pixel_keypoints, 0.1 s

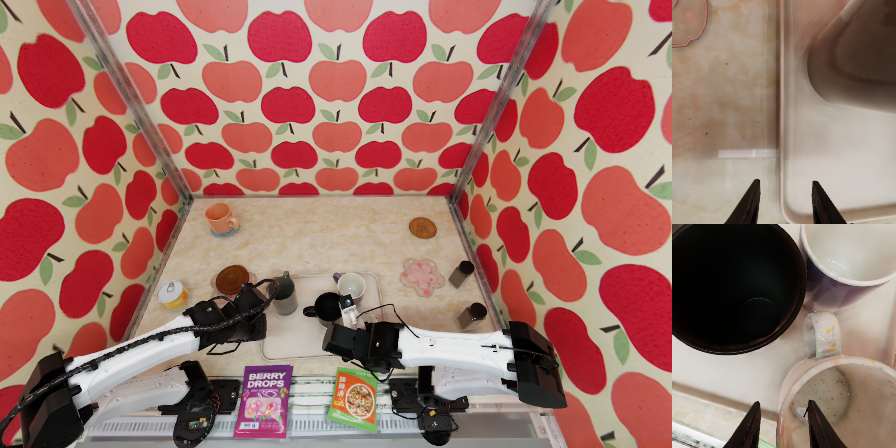R 41 302 765, -18 16 97, 94 -27 22, 36. L -223 298 796, 13 37 92, 99 -15 -8, 36. Camera 868, 1 -64 -77

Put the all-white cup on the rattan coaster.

R526683507510668511517665501 L404654500432654500413657500
